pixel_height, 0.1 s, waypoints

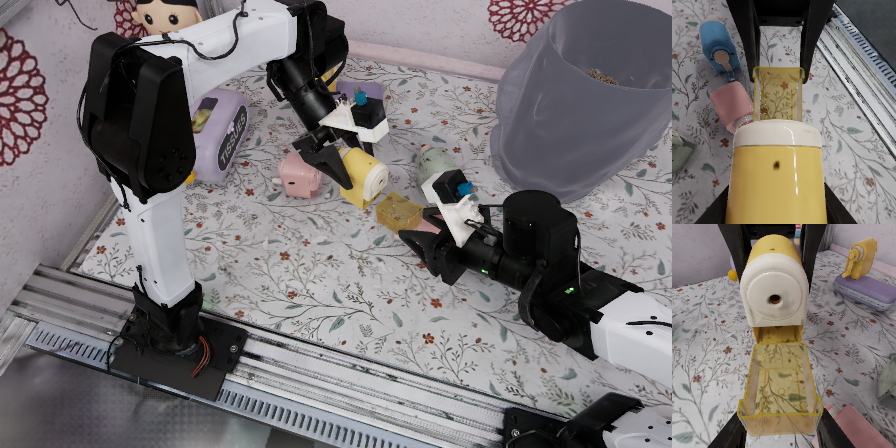R 110 539 330, -67 40 62, 69 2 73, 47. L 21 508 410, 53 69 -50, -67 -2 -74, 47. Camera 695, -2 85 53, 100 2 0

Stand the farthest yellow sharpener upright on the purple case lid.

R415227150499501500487 L356171187500500499483
